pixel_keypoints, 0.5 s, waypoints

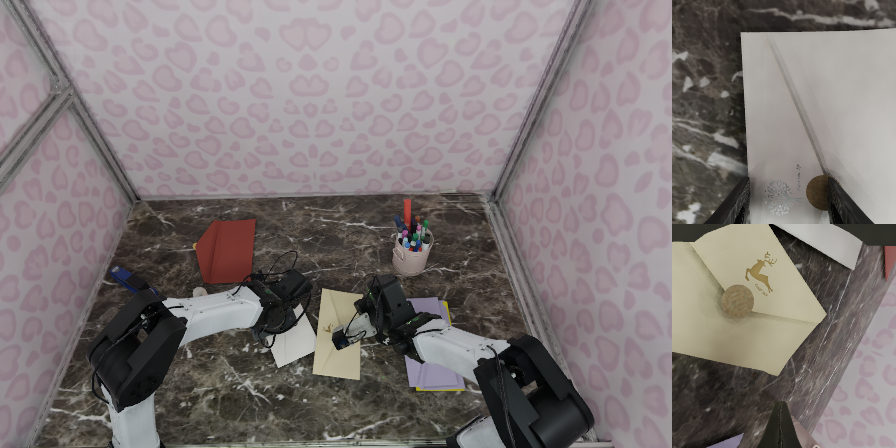R 67 201 925, -33 1 95, -45 -88 -15, 0. L -156 242 956, -14 32 94, 91 -33 24, 55. Camera 917, 0 -63 -78

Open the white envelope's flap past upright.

R550642500530630500526620500 L434632480449629482422645485
